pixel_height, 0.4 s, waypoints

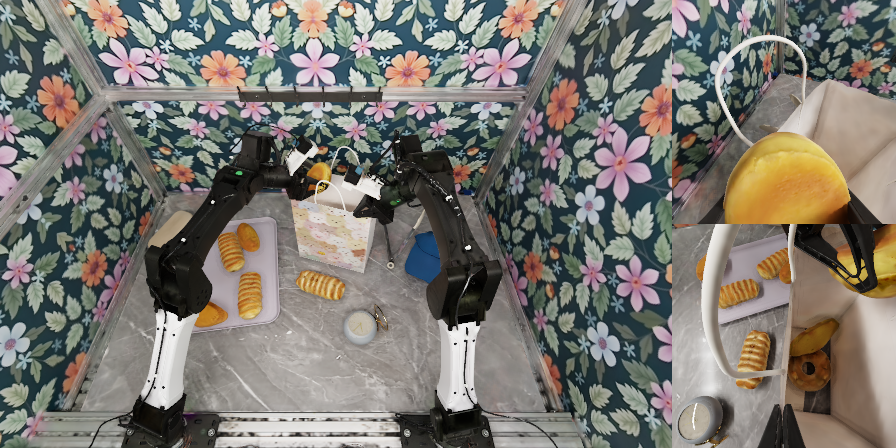R 55 626 539, -68 72 12, 20 2 98, 2. L -45 611 644, 88 36 31, 34 -3 -94, 59. Camera 893, 0 78 63, 100 0 0

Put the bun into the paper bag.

R359213267500500500498 L319178287502500499459
